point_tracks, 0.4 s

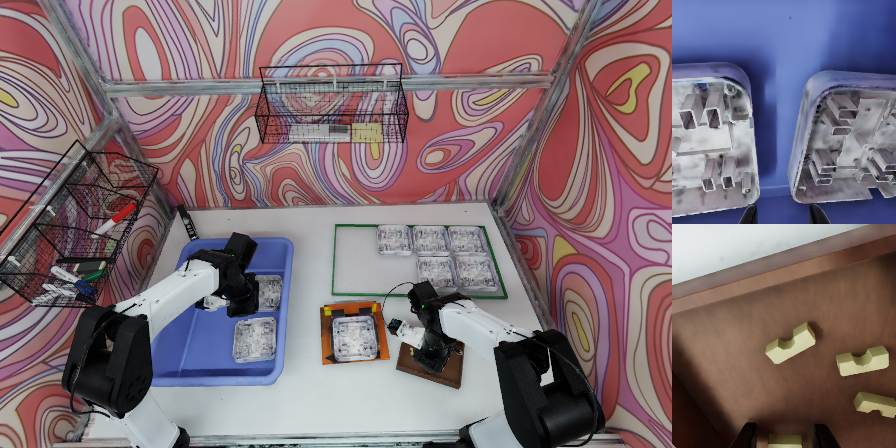R 232 336 836, 10 69 71, 58 -62 52, 27. L -212 209 883, 13 53 84, -11 -83 54, 26. Camera 873, -3 -66 -75
0: (436.6, 339.9, 0.751)
1: (427.1, 370.6, 0.824)
2: (435.6, 354.4, 0.849)
10: (235.9, 288.3, 0.782)
11: (253.5, 297.2, 0.895)
12: (253.2, 314.4, 0.871)

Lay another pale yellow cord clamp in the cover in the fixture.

0: (436.5, 339.9, 0.751)
1: (427.0, 370.8, 0.824)
2: (435.7, 354.3, 0.849)
10: (236.1, 288.7, 0.782)
11: (253.5, 298.1, 0.895)
12: (253.0, 315.3, 0.870)
